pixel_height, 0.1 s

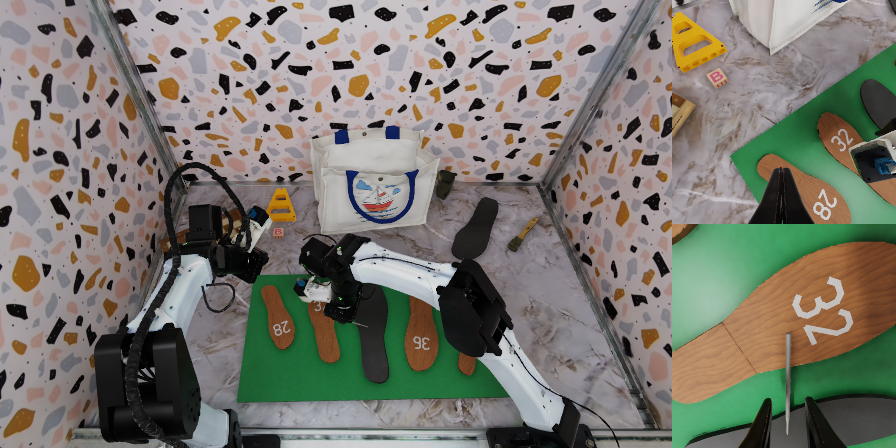R 14 844 421, 0 100 0, 30 0 95, 25. L -166 724 497, 43 74 51, 83 -11 -55, 0. Camera 883, 0 77 64, 100 1 0

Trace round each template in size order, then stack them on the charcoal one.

R342316030501500501495
